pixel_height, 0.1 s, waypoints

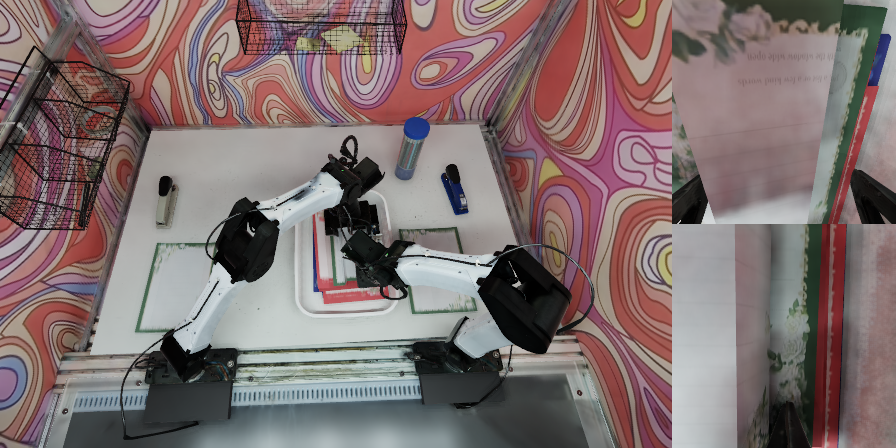R 104 869 340, -3 94 34, 99 -1 10, 0. L 58 861 461, 19 98 2, 98 -19 8, 91. Camera 900, 1 87 49, 100 -1 0

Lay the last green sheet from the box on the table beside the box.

R376278021496500497500 L354233032499501500460
